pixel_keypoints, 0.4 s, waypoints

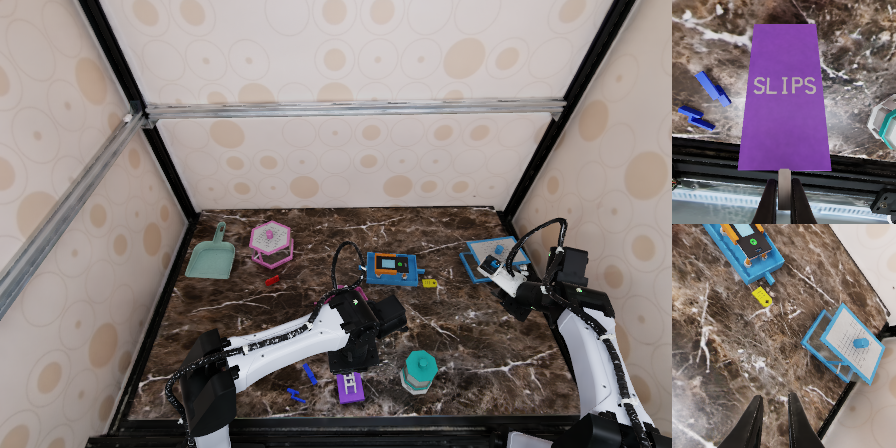R 388 157 812, -21 7 98, 63 -75 19, 19. L 34 316 754, 0 65 76, 99 -10 9, 8. Camera 907, -1 -67 -74

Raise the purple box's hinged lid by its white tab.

R700608500 L514658516519702497510703498
